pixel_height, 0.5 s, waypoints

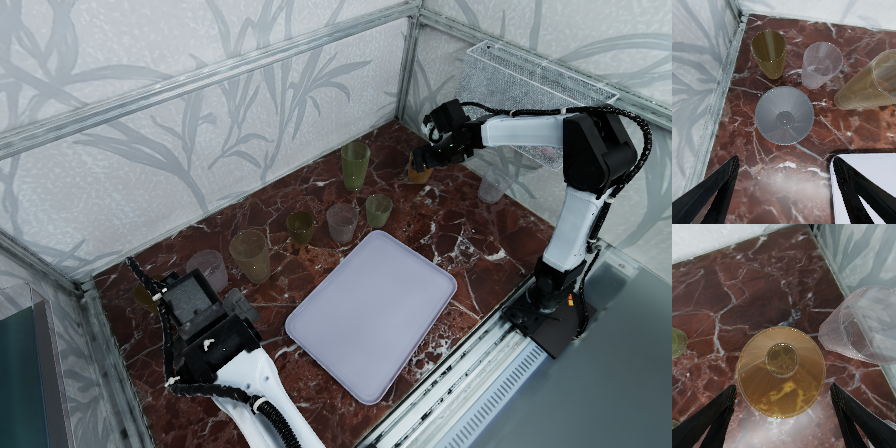R 278 666 734, -15 84 53, 96 -1 29, 95. L -226 580 201, -42 82 38, 67 1 74, 95. Camera 759, 0 80 60, 100 0 0

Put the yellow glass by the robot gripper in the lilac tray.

R423159080503497501500 L210328179
